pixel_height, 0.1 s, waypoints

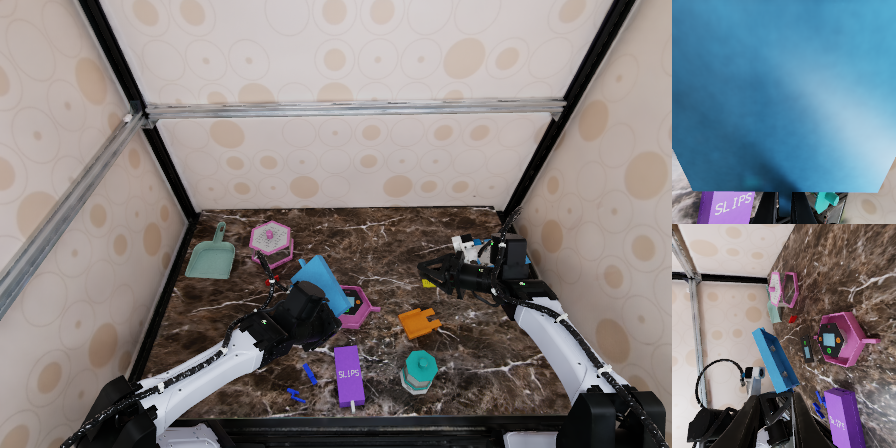R 204 663 458, -81 37 45, 37 92 -10, 24. L -7 761 369, 53 73 43, 70 -67 27, 8. Camera 907, -1 74 67, 100 1 0

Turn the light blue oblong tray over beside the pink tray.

R407262261500493525499 L357315176513502466492
